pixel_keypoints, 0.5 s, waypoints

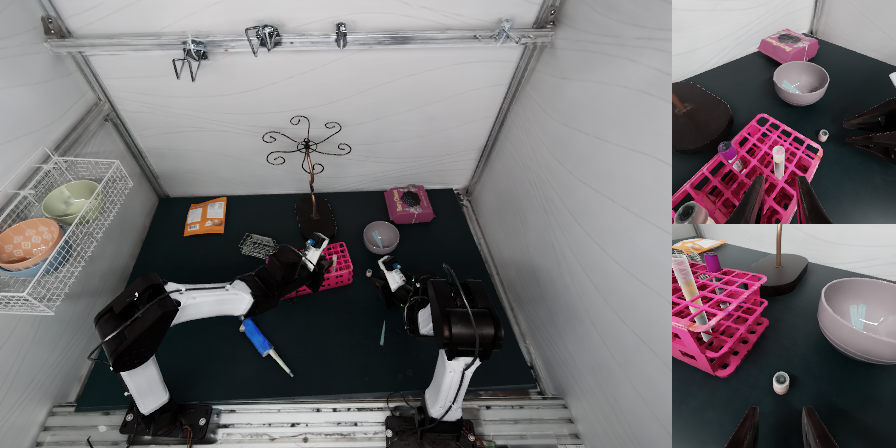R 128 162 958, -55 -32 77, 80 -47 37, 34. L -29 105 892, 61 -24 76, 75 50 -44, 26. Camera 876, -1 -64 -77

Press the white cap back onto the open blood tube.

R568607516532586513547570516 L462580522497562522486552518
